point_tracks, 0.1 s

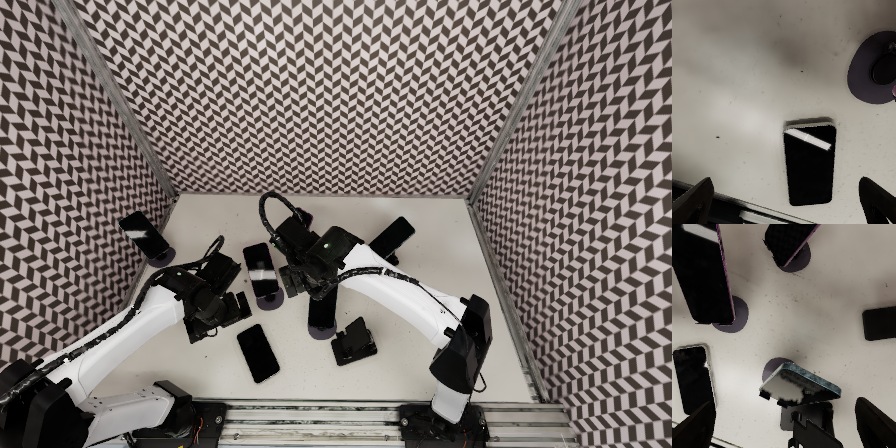R -55 119 731, -14 25 96, 92 -33 22, 98. L -276 247 774, -2 52 85, 89 -38 25, 98. Camera 869, 1 -63 -78
0: (316.7, 268.4, 0.616)
1: (289.2, 283.5, 0.719)
2: (335.8, 265.1, 0.744)
10: (209.7, 308.6, 0.672)
11: (248.3, 311.9, 0.789)
12: (202.1, 333.4, 0.759)

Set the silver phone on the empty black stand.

0: (330.7, 255.0, 0.629)
1: (299.7, 270.1, 0.730)
2: (344.6, 251.6, 0.759)
10: (226.1, 316.1, 0.678)
11: (259.0, 318.0, 0.798)
12: (214.1, 342.1, 0.759)
